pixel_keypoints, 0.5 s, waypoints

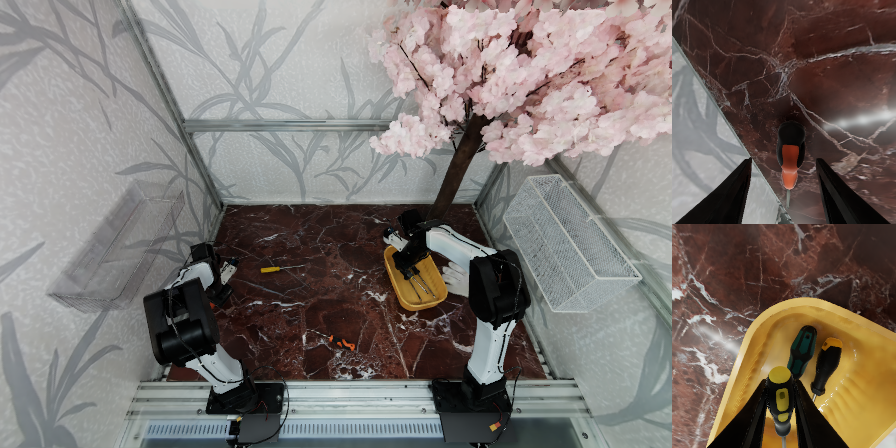R 228 143 965, -13 51 85, 81 -44 39, 25. L -407 239 922, -28 49 83, 86 51 -1, 66. Camera 900, 0 -64 -77

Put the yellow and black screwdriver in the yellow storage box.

R576544514561569515565564505 L377595513390620510371602511
